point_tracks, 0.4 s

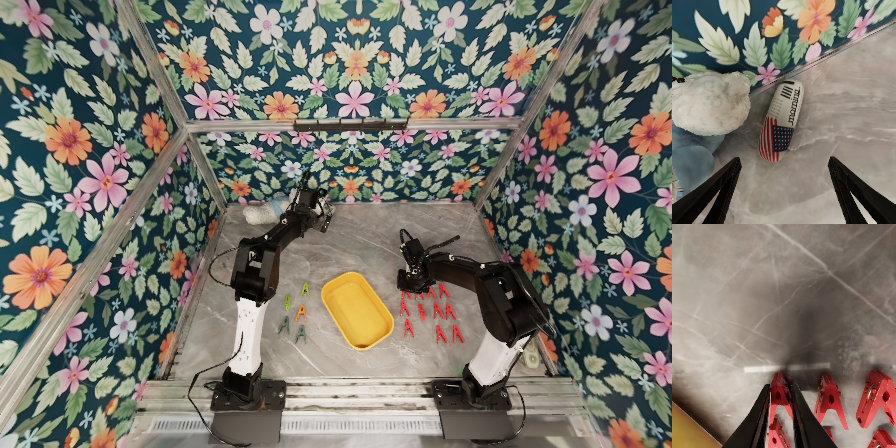R 247 227 958, -7 47 88, 99 17 -1, 22. L -76 -27 1068, 16 -7 98, 90 43 -12, 87. Camera 904, -1 -63 -77
0: (417.1, 277.8, 0.853)
1: (399.8, 286.9, 0.958)
2: (411.5, 288.9, 0.958)
10: (308.8, 218.5, 0.950)
11: (328.8, 222.8, 1.062)
12: (304.8, 211.4, 1.074)

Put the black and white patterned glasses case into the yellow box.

0: (417.1, 275.6, 0.848)
1: (397.3, 283.5, 0.955)
2: (412.5, 286.2, 0.956)
10: (310.2, 213.8, 0.975)
11: (330.1, 219.2, 1.086)
12: (306.8, 207.5, 1.100)
